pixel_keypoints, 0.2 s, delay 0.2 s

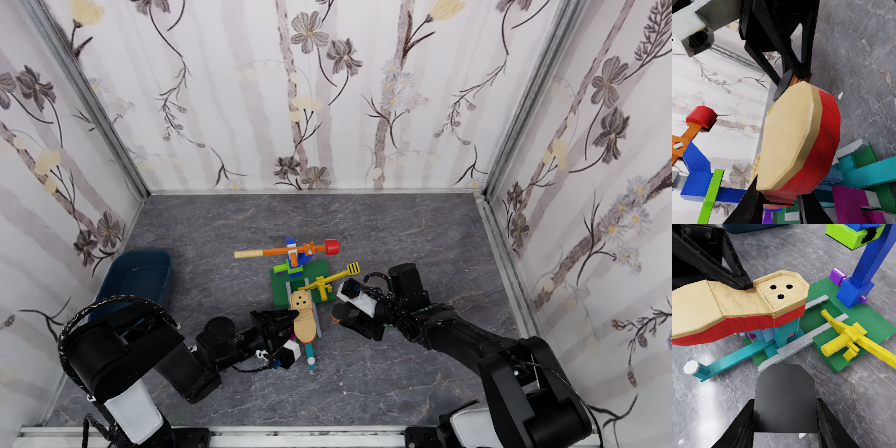R 28 213 864, -78 17 60, 31 -73 61, 39. L -98 221 856, 82 -31 48, 12 91 39, 21. Camera 903, 0 -64 -77

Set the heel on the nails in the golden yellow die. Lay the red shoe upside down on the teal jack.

R556633500510641514514630486 L410683510459654508458643518
